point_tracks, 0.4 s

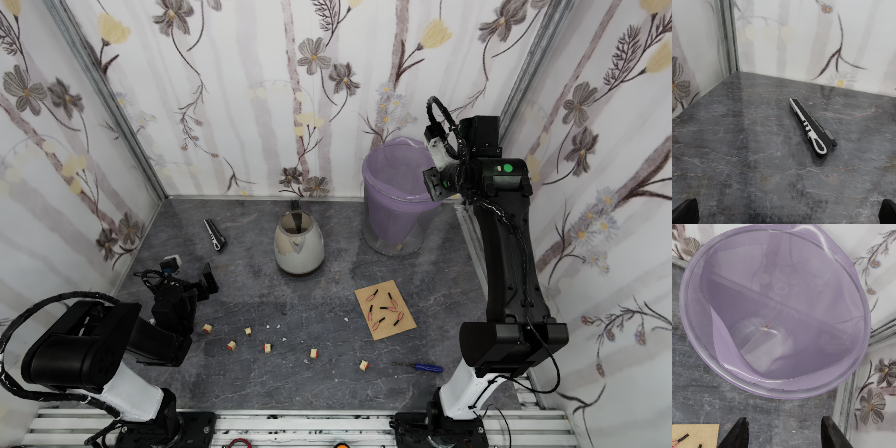R 229 -102 727, -8 -11 99, 92 -38 3, 40. L -405 131 870, -25 -59 77, 96 -22 15, 96. Camera 864, 2 -65 -76
0: (460.4, 178.0, 0.608)
1: (423.7, 184.5, 0.726)
2: (447.5, 174.7, 0.728)
10: (183.7, 306.1, 0.778)
11: (210.4, 266.6, 0.878)
12: (166.7, 277.0, 0.861)

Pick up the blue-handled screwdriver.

0: (484.2, 222.3, 0.543)
1: (440.3, 244.5, 0.651)
2: (457.7, 225.2, 0.667)
10: (180.2, 309.9, 0.764)
11: (201.1, 275.3, 0.868)
12: (176.6, 279.1, 0.858)
